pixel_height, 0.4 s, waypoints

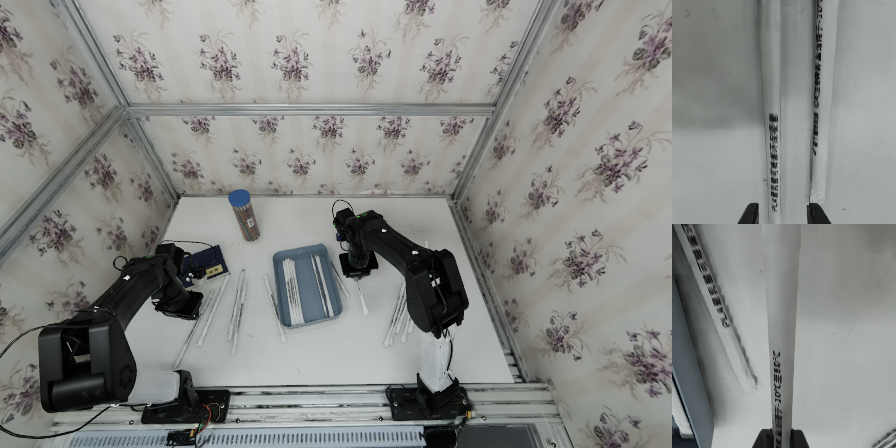R 75 781 452, 2 100 0, 98 -2 19, 7. L -394 797 334, 1 100 -2, 99 -1 -17, 22. Camera 861, 1 76 65, 100 -1 0

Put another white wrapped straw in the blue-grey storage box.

R319274073498496501498 L190316063500501501499
